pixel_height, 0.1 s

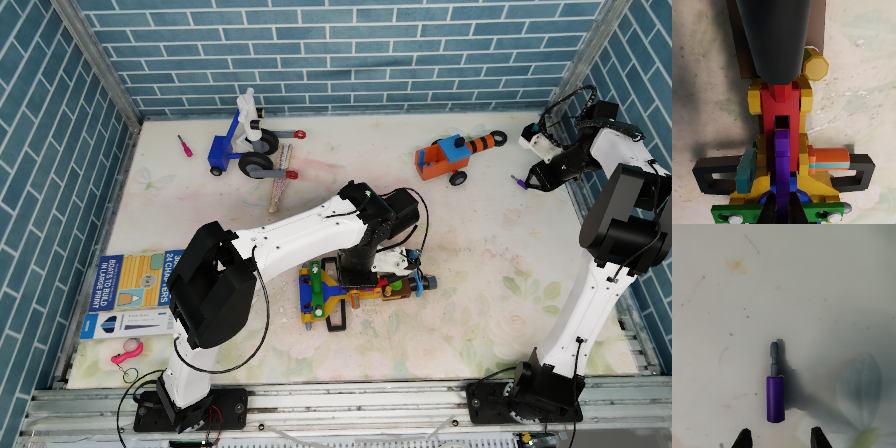R 459 791 589, -19 93 33, 84 -2 53, 33. L 24 750 320, -7 100 -1, 9 0 -100, 8. Camera 833, -1 86 51, 100 1 0

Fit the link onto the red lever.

R529185021498500501501 L354279084500499504492
